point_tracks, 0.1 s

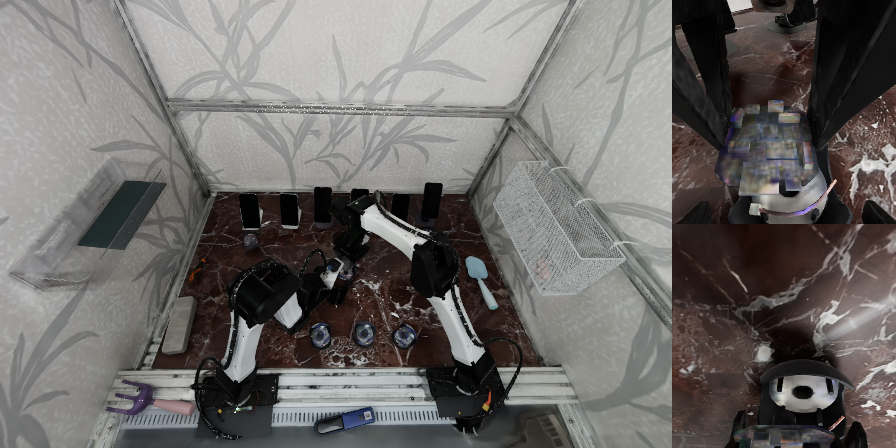R 34 126 919, -17 70 70, 78 53 -34, 43. L 14 175 922, 60 -34 72, 77 50 -40, 84. Camera 854, 3 -63 -78
0: (353.9, 237.6, 0.836)
1: (339.0, 256.0, 0.930)
2: (353.7, 266.7, 0.909)
10: (317.1, 294.5, 0.836)
11: (352.4, 284.9, 0.902)
12: (328.6, 267.1, 0.943)

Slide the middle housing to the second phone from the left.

0: (354.4, 238.4, 0.836)
1: (341.1, 258.1, 0.928)
2: (354.5, 267.6, 0.907)
10: (318.4, 294.4, 0.838)
11: (353.1, 283.7, 0.905)
12: (329.2, 266.2, 0.944)
